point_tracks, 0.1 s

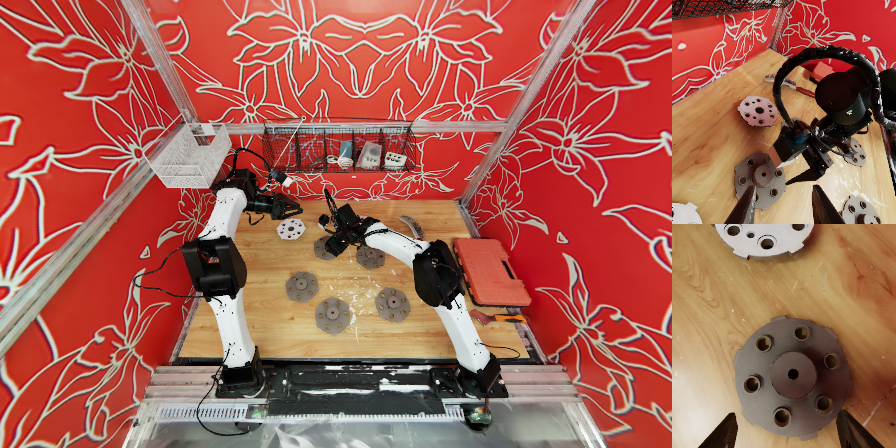R -13 78 880, -45 28 85, 60 -61 52, 67. L -133 -54 758, 89 9 44, 36 45 -82, 35. Camera 791, -1 -64 -76
0: (347.6, 236.8, 0.779)
1: (326.0, 251.0, 0.858)
2: (339.1, 236.6, 0.903)
10: (261.0, 203.7, 0.705)
11: (299.2, 211.4, 0.735)
12: (295.8, 205.3, 0.780)

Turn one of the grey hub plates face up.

0: (345.0, 236.7, 0.800)
1: (324.2, 250.4, 0.880)
2: (337.0, 236.6, 0.924)
